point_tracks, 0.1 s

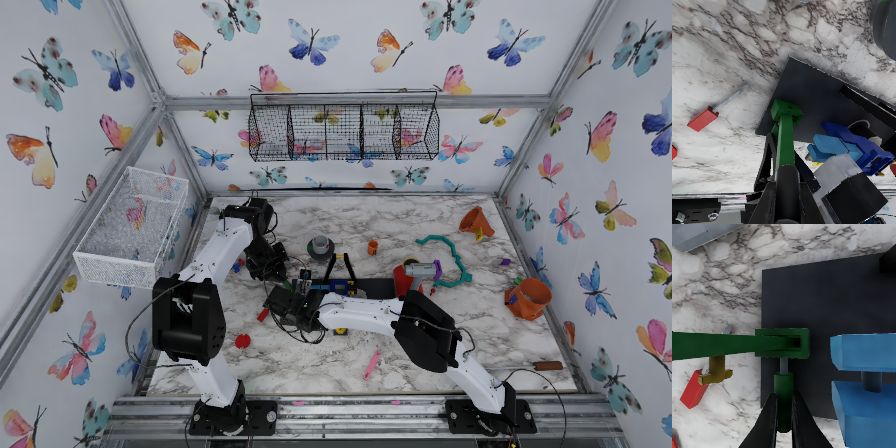R -110 250 896, -22 19 96, 97 15 19, 13. L -148 143 844, 30 63 71, 87 -49 7, 16. Camera 881, 0 -63 -77
0: (302.3, 314.9, 0.781)
1: (291.9, 310.5, 0.893)
2: (303.3, 311.6, 0.899)
10: (260.3, 251.5, 0.758)
11: (287.4, 273.4, 0.845)
12: (275.6, 280.2, 0.843)

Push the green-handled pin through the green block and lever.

0: (302.1, 315.0, 0.781)
1: (294.1, 310.7, 0.894)
2: (301.1, 311.4, 0.898)
10: (260.7, 250.2, 0.758)
11: (284.8, 274.2, 0.844)
12: (278.1, 278.0, 0.842)
